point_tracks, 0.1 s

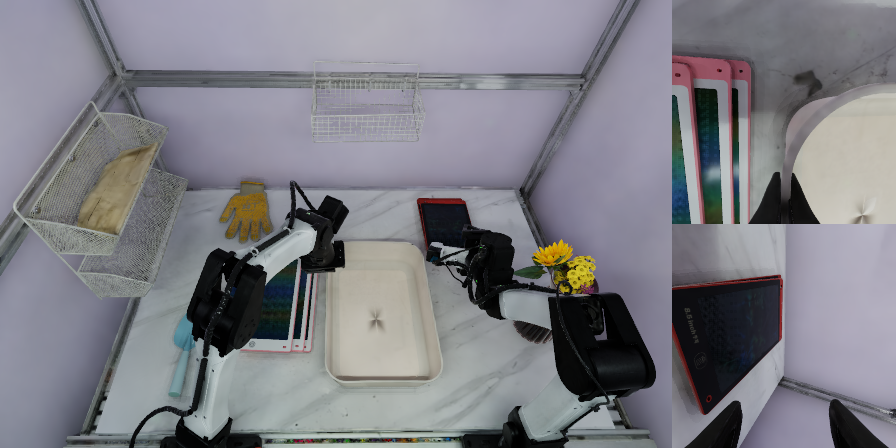R 331 39 968, 2 -46 89, -1 -89 -46, 60. L -21 111 977, 12 44 89, 99 -9 -9, 4. Camera 895, 1 -63 -77
0: (481.6, 265.8, 0.862)
1: (464.2, 252.7, 0.987)
2: (468.9, 225.4, 0.950)
10: (320.4, 249.6, 0.870)
11: (332.5, 266.9, 0.976)
12: (323.2, 267.6, 0.978)

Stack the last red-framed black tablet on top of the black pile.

0: (479.5, 272.8, 0.873)
1: (461.5, 263.8, 1.000)
2: (465.1, 235.8, 0.970)
10: (319.9, 249.3, 0.872)
11: (330.9, 266.9, 0.978)
12: (323.2, 267.5, 0.980)
